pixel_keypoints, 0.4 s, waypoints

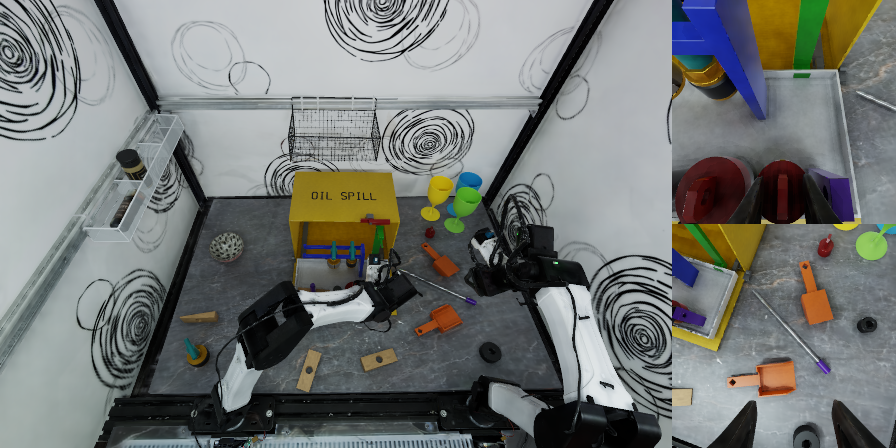R 364 135 778, -17 17 97, 95 -25 21, 56. L 105 190 908, 0 -7 100, 100 1 0, 28. Camera 901, 1 -64 -77

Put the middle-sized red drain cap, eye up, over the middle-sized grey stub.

R659557584620554581643547570 L540619476543599480524599478
